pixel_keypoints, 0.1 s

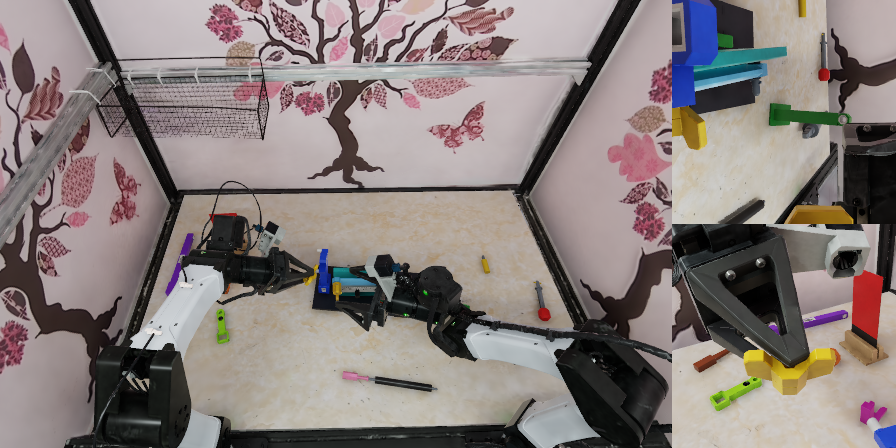R 28 133 779, -94 -19 28, 34 -67 67, 86. L -67 109 804, 88 14 45, 45 -52 -72, 24. Camera 894, 0 -64 -77

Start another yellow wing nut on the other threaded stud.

R564612502499622496516559500 L414571494472573504468578483
